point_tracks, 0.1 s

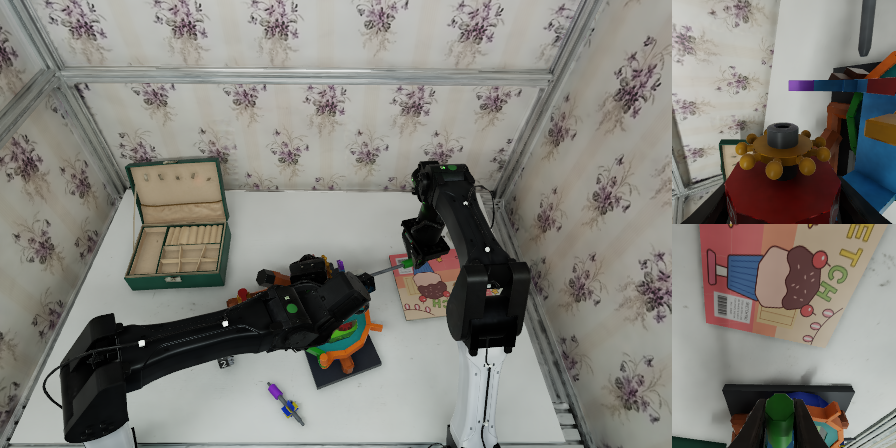R 179 82 888, -10 67 73, 35 71 -60, 18. L -48 103 788, -7 -34 94, 17 92 34, 69. Camera 867, 2 -65 -76
0: (429.8, 224.6, 0.799)
1: (411.3, 254.0, 0.899)
2: (419.2, 266.7, 0.876)
10: (313.2, 307.2, 0.676)
11: (316.3, 294.4, 0.804)
12: (307.8, 255.5, 0.773)

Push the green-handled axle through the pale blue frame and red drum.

0: (429.7, 224.6, 0.799)
1: (413.0, 256.9, 0.894)
2: (417.3, 263.7, 0.881)
10: (315.8, 306.2, 0.678)
11: (316.8, 281.2, 0.797)
12: (312.1, 260.9, 0.778)
